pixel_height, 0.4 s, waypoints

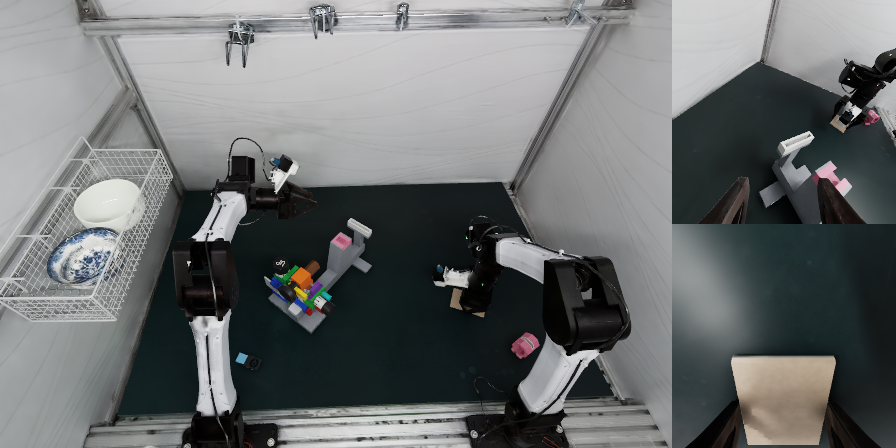R 357 860 452, 0 100 0, 37 0 93, 59. L -73 665 641, 95 25 19, 27 -30 -91, 52. Camera 875, 0 77 64, 100 1 0

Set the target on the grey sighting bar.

R472288076503512508488 L320202251525507504509
